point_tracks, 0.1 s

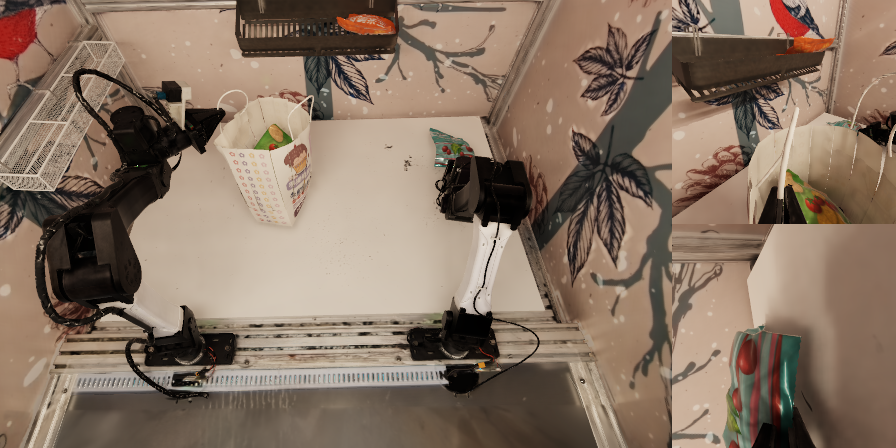R 370 -185 1078, 24 -61 76, -7 77 64, 9. L -265 -250 791, 73 -58 35, 68 61 -40, 3. Camera 855, -2 -52 -85
0: (456.7, 184.5, 0.988)
1: (457.3, 160.0, 1.069)
2: (454.5, 168.4, 1.088)
10: (171.4, 140.0, 0.749)
11: (221.8, 116.0, 0.787)
12: (216.1, 111.0, 0.796)

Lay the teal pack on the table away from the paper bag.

0: (458.8, 181.5, 0.981)
1: (460.0, 155.8, 1.059)
2: (457.3, 163.4, 1.077)
10: (172.2, 140.6, 0.753)
11: (222.3, 117.0, 0.792)
12: (217.2, 112.5, 0.801)
